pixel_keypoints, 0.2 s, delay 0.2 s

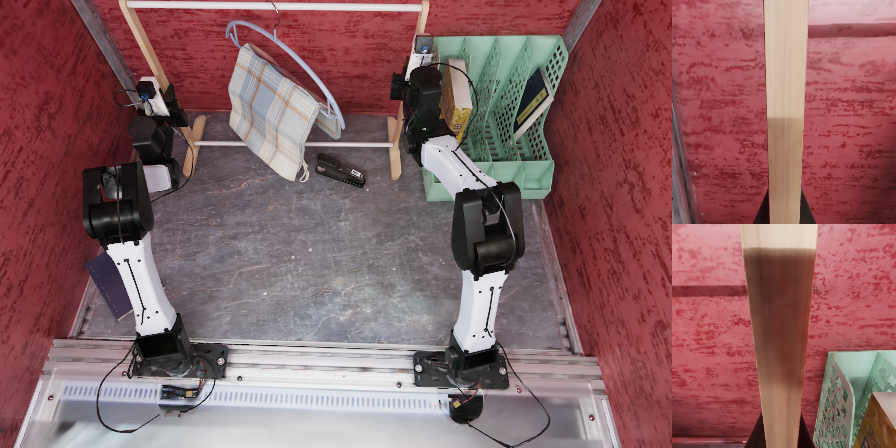R 173 -367 907, 3 -86 51, 100 2 -1, 12. L -418 -336 995, 1 -95 30, 100 0 -1, 12. Camera 941, 0 -48 -88

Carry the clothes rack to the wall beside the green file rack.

R580316507569263508580264508 L328366505340303507330303507
